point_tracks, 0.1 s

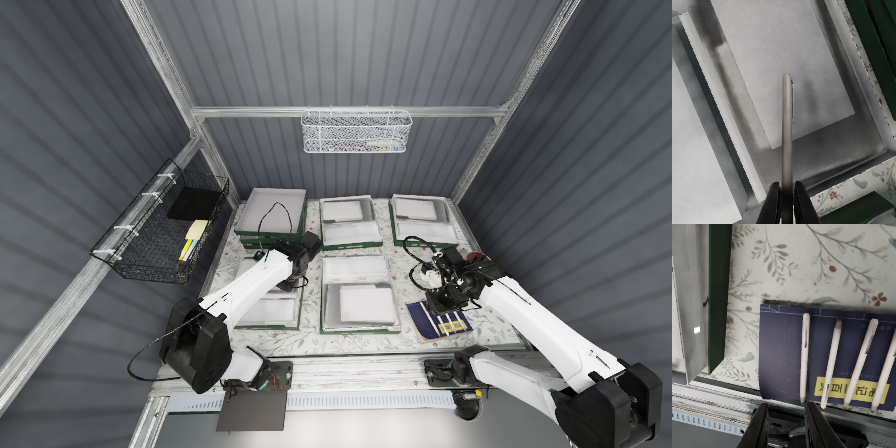R 309 266 665, -9 63 77, 97 -13 22, 24. L -176 182 716, -38 38 84, 38 -77 52, 7. Camera 798, -1 -63 -78
0: (453.1, 293.8, 0.572)
1: (427.3, 309.3, 0.660)
2: (439.2, 306.3, 0.669)
10: (291.9, 270.4, 0.615)
11: (286.6, 273.7, 0.723)
12: (282.6, 280.8, 0.709)

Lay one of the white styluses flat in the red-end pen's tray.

0: (449.0, 299.8, 0.604)
1: (427.7, 315.0, 0.692)
2: (439.6, 311.4, 0.699)
10: (281.2, 268.5, 0.642)
11: (267.0, 281.1, 0.720)
12: (264.8, 286.2, 0.705)
